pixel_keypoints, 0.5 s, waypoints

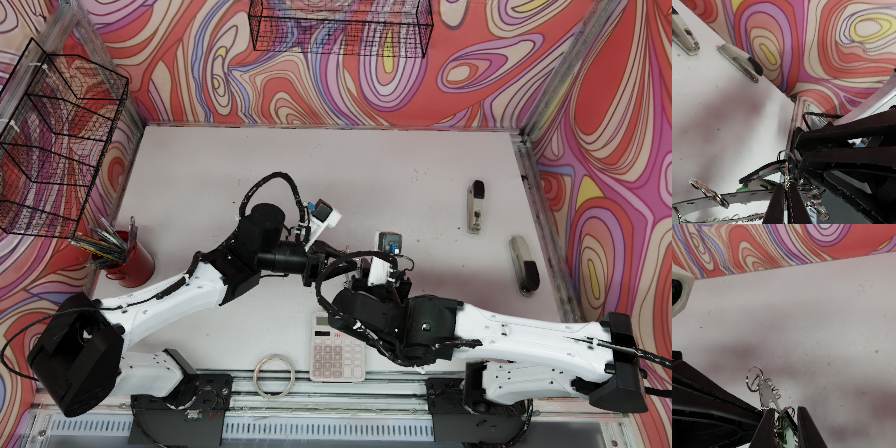R 60 74 760, -14 -52 84, 98 7 20, 13. L 26 78 779, 97 14 21, 17 30 -94, 1. Camera 932, 1 -50 -87

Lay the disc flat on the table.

R551627493528557493542559492 L453545502517552508514547501
